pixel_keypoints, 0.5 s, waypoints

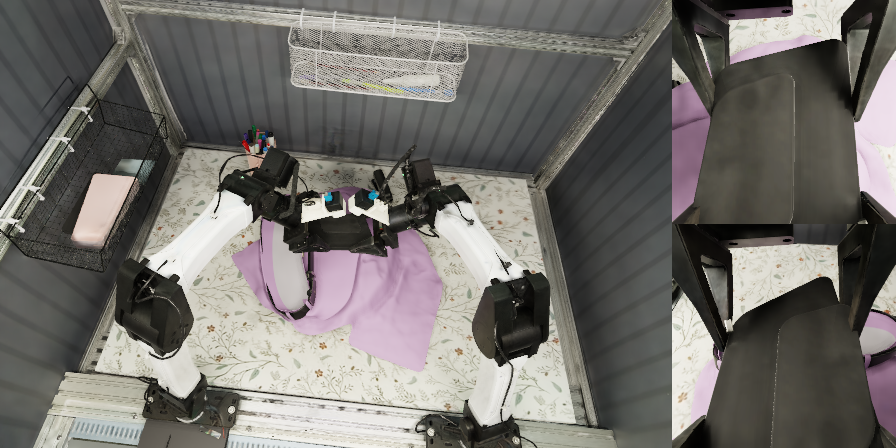R 42 19 882, -86 28 42, 0 -83 55, 84. L -26 16 877, 68 36 64, 1 87 -50, 79. Camera 971, 3 -53 -85

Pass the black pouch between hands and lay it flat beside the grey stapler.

R568489498519540500518485496 L447480500488545497488479505
